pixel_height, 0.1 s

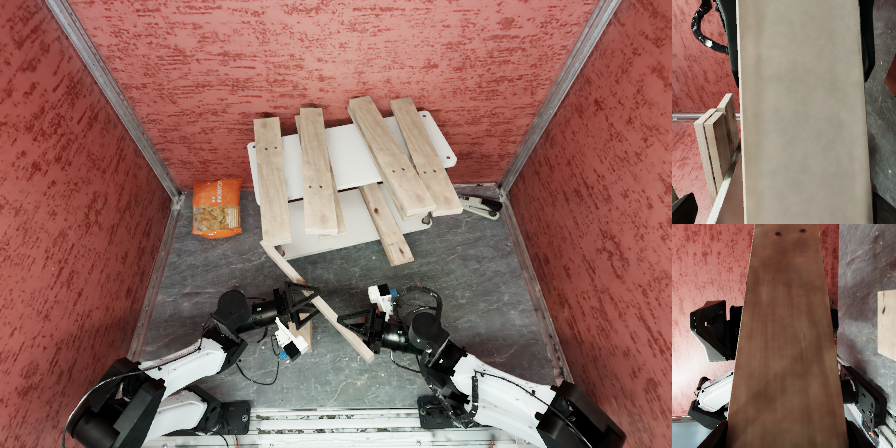R 4 796 258, -97 5 23, 4 100 -3, 61. L -59 787 313, 97 0 25, 0 100 -1, 93. Camera 1005, -1 83 56, 100 2 0

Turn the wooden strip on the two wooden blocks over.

R344325216503500502486 L315302215499500501501
